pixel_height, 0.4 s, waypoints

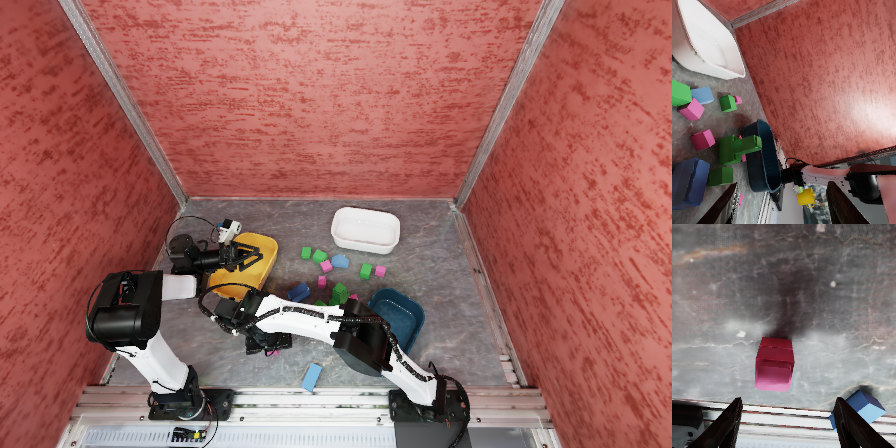R -168 835 248, 3 100 1, 99 -3 16, 67. L -224 707 462, 98 1 18, 6 -95 -31, 61. Camera 906, 0 78 63, 100 0 0

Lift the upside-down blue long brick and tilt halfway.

R293359083499437502515 L257254199500500500501
